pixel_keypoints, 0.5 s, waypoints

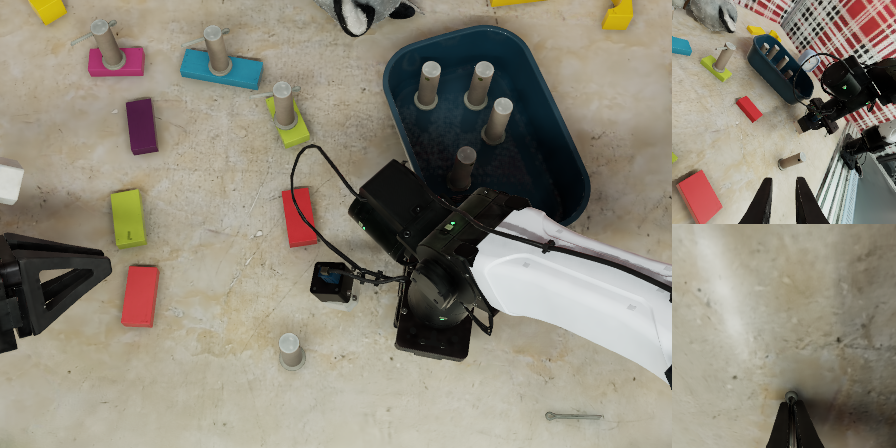R 87 99 859, -7 36 93, 18 -91 36, 3. L -205 35 723, 87 -23 43, 49 32 -81, 15. Camera 853, 0 -36 -93

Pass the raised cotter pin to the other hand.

R623593403576610426590591421 L122619500262572503254551497
